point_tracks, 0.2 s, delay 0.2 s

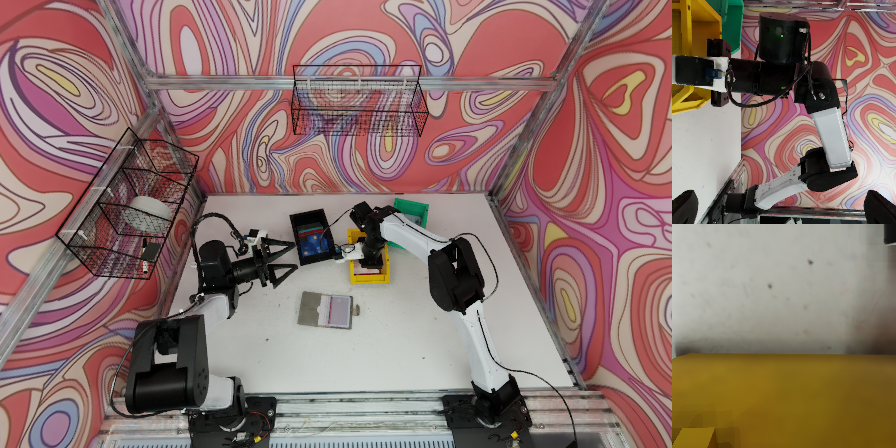R 92 133 1003, -13 59 80, -7 -81 59, 0. L -114 85 795, 94 -24 25, 3 -66 -75, 91. Camera 878, 0 -64 -77
0: (373.1, 245.3, 0.908)
1: (365.1, 268.1, 0.997)
2: (364.3, 262.6, 1.009)
10: (243.5, 270.8, 0.765)
11: (289.3, 244.1, 0.754)
12: (292.7, 269.5, 0.837)

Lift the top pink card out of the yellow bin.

0: (373.6, 241.7, 0.917)
1: (365.9, 265.1, 1.005)
2: (365.2, 259.7, 1.017)
10: (243.5, 270.7, 0.765)
11: (289.3, 244.1, 0.754)
12: (292.7, 269.5, 0.837)
